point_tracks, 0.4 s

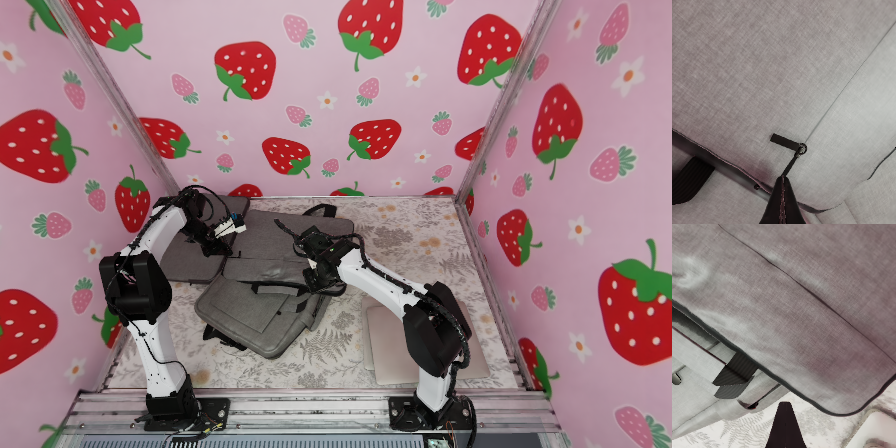R -50 168 840, -23 40 89, 88 -30 36, 0. L -346 92 933, 38 54 75, 50 55 -66, 0. Camera 879, -2 -63 -78
0: (327.1, 271.4, 0.734)
1: (315.7, 283.2, 0.837)
2: (321.9, 280.7, 0.844)
10: (201.3, 233.2, 0.844)
11: (229.3, 254.5, 0.927)
12: (227.7, 250.7, 0.940)

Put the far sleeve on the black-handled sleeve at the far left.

0: (333.2, 280.3, 0.752)
1: (323.4, 294.6, 0.851)
2: (329.8, 292.6, 0.857)
10: (213.6, 234.6, 0.832)
11: (240.2, 253.5, 0.923)
12: (236.5, 251.0, 0.933)
